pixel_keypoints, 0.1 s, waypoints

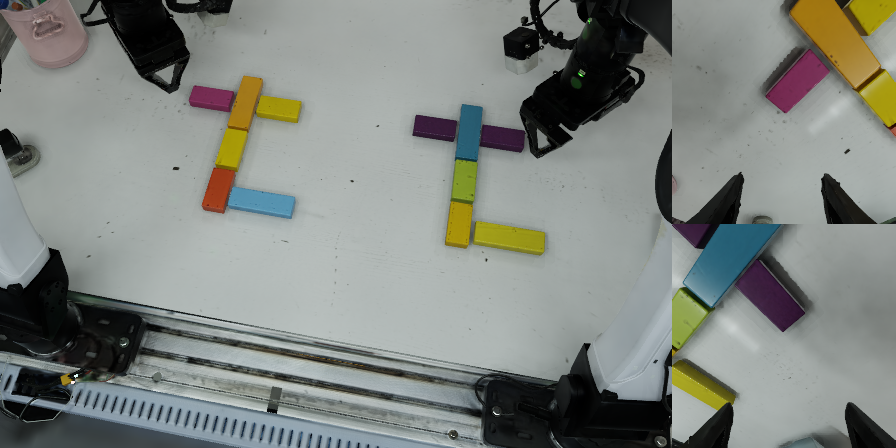R 281 -115 761, 1 46 89, 79 -54 28, 78. L -230 -203 797, -1 44 90, 54 76 -37, 54. Camera 720, 0 -43 -90

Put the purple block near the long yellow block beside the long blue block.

R763260484699386489752332486 L299165500337297501315245499
